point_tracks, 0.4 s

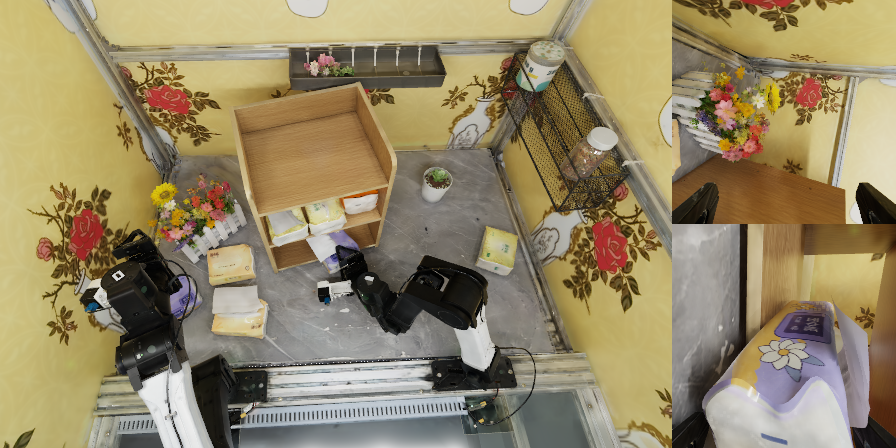R 17 102 1013, -49 -57 66, -13 -70 -70, 88. L -373 55 712, -41 -54 73, -16 -75 -64, 88. Camera 977, 0 -51 -86
0: (365.0, 288.8, 0.934)
1: (344.3, 271.4, 1.051)
2: (339.7, 247.3, 0.976)
10: (151.2, 292.9, 0.624)
11: (135.0, 231.8, 0.677)
12: (161.9, 269.8, 0.747)

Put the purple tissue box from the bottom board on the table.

0: (361.8, 283.3, 0.938)
1: (341.2, 265.3, 1.051)
2: (336.3, 244.0, 0.983)
10: (151.4, 292.9, 0.624)
11: (135.1, 231.7, 0.677)
12: (162.1, 269.8, 0.747)
